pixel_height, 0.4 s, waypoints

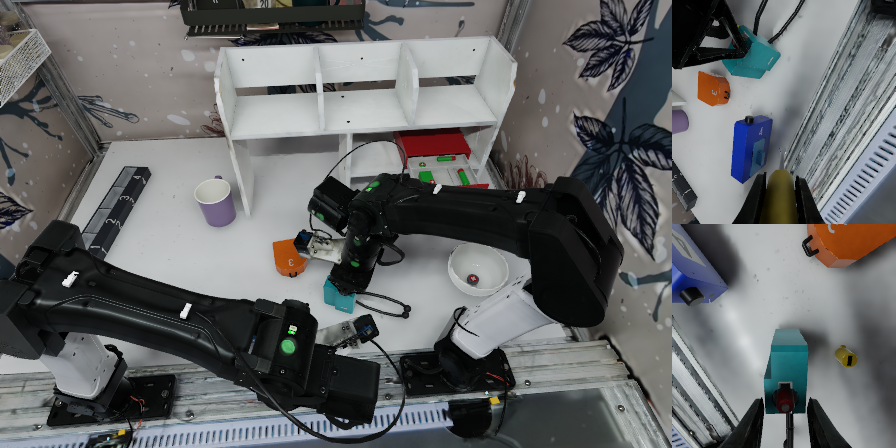R 19 622 385, -16 98 6, 32 0 95, 31. L -54 574 236, 2 85 53, 42 48 -77, 19. Camera 712, 0 76 65, 100 1 0

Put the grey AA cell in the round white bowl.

R348284088500500499501 L303349138500500500481
